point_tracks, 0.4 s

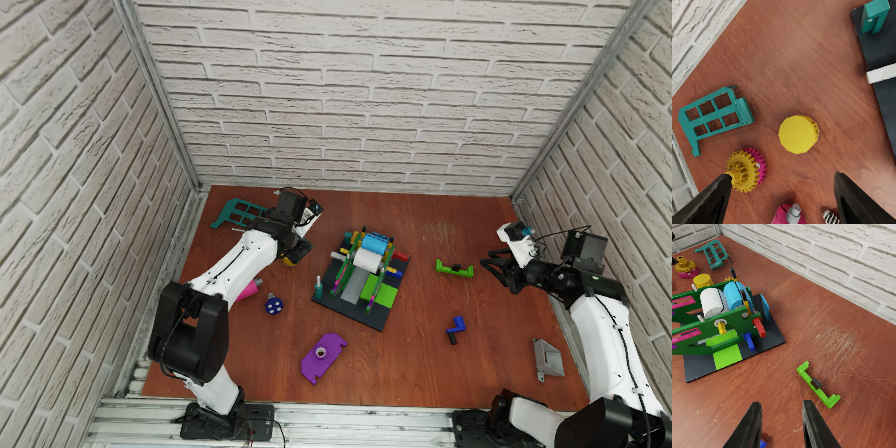R 358 82 787, -55 -19 81, 76 -51 40, 31. L -123 39 907, -3 6 100, 71 71 -2, 74. Camera 905, 4 -61 -79
0: (544.0, 275.4, 0.690)
1: (483.3, 265.3, 0.777)
2: (496.1, 253.2, 0.797)
10: (284.5, 237.9, 0.787)
11: (302.5, 251.0, 0.906)
12: (277.7, 226.2, 0.908)

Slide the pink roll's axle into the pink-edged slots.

0: (547.3, 278.2, 0.680)
1: (485.5, 267.7, 0.768)
2: (498.7, 255.7, 0.789)
10: (263.5, 244.4, 0.778)
11: (278.8, 264.3, 0.892)
12: (258.3, 235.2, 0.900)
